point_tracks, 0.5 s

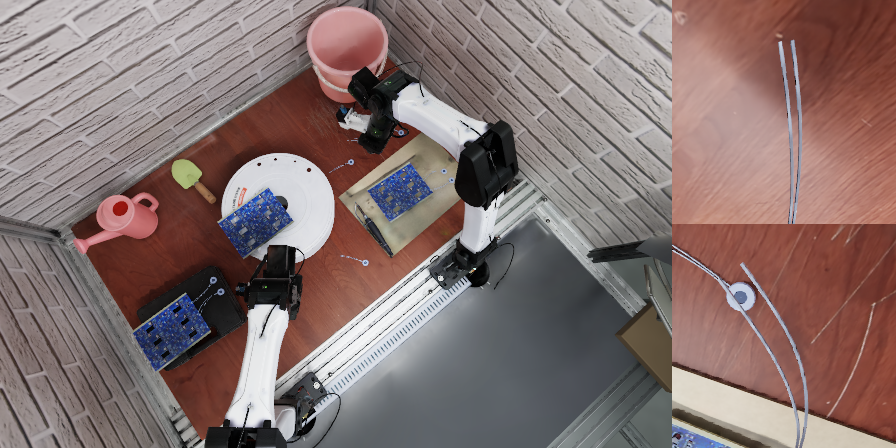R 100 -212 886, -6 23 97, 50 -84 23, 16. L -117 185 821, -1 23 97, 13 -96 23, 16. Camera 918, 0 -22 -98
0: (381.1, 123.7, 0.770)
1: (369.3, 152.1, 0.882)
2: (375.5, 142.0, 0.890)
10: (283.1, 295.7, 0.705)
11: (291.3, 289.2, 0.826)
12: (289.0, 303.4, 0.817)

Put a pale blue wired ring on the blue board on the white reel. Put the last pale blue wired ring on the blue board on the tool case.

0: (357.2, 136.1, 0.728)
1: (348.8, 164.5, 0.840)
2: (350.3, 153.7, 0.848)
10: (251.3, 300.1, 0.691)
11: (259.9, 295.9, 0.810)
12: (263.1, 307.9, 0.803)
